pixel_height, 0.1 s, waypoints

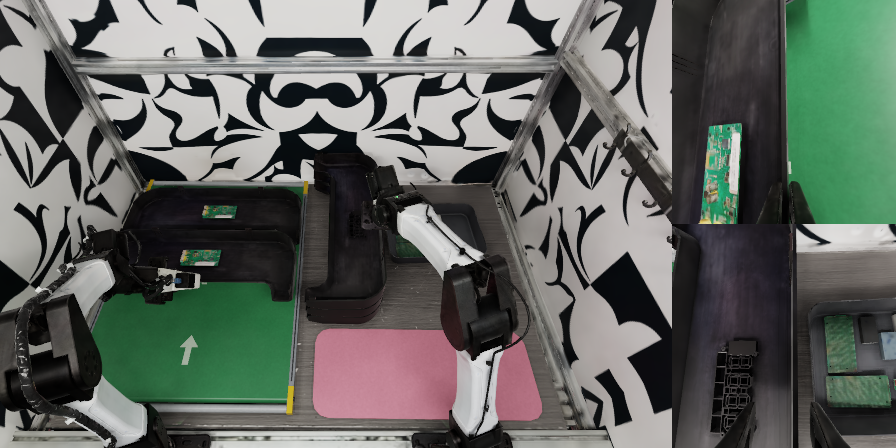R 113 765 611, -3 81 58, 100 4 0, 37. L -343 813 450, 59 71 37, -1 47 -88, 4. Camera 911, 1 79 61, 100 -1 0

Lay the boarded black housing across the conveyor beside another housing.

R379221130498500499499 L192286073501500501496
